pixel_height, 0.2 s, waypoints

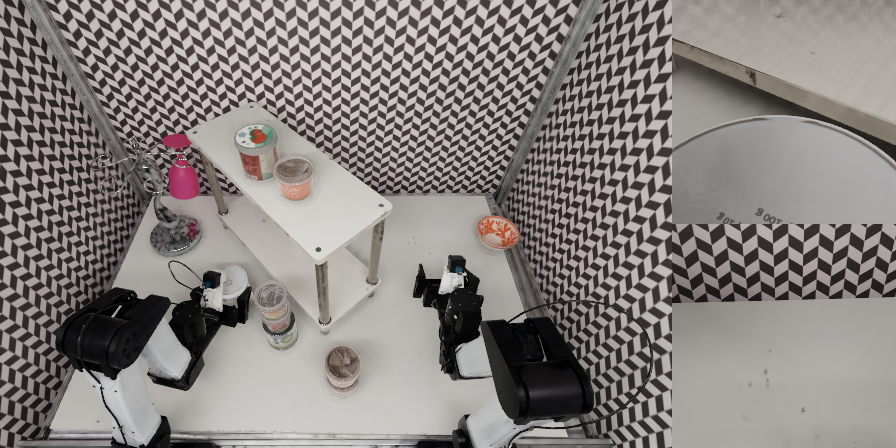R 247 756 485, 3 18 98, 100 0 -3, 90. L -268 817 472, 23 27 94, 97 1 -24, 84. Camera 883, -1 77 64, 100 1 0

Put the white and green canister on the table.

R441270127 L230288070502498500459
